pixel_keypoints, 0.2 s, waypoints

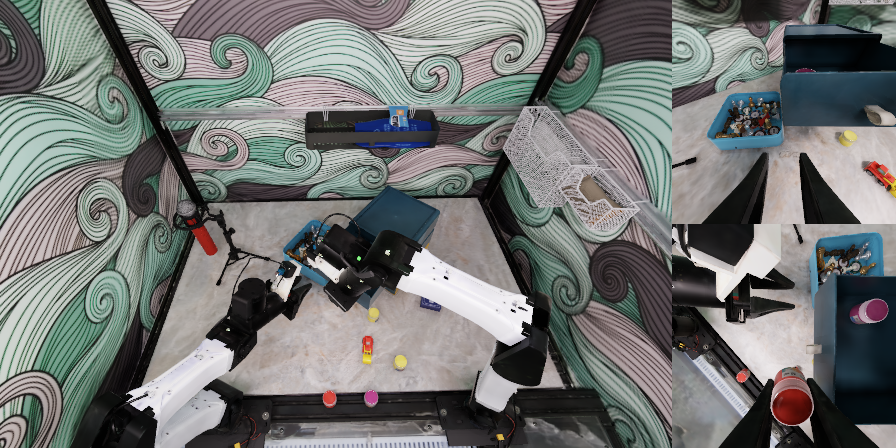R 4 157 693, -30 42 86, 63 -58 51, 33. L -88 159 807, 60 -33 73, 77 48 -42, 32. Camera 871, -1 -65 -76

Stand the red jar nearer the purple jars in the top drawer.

R530543512510578522515569497 L433625500475598498459580503
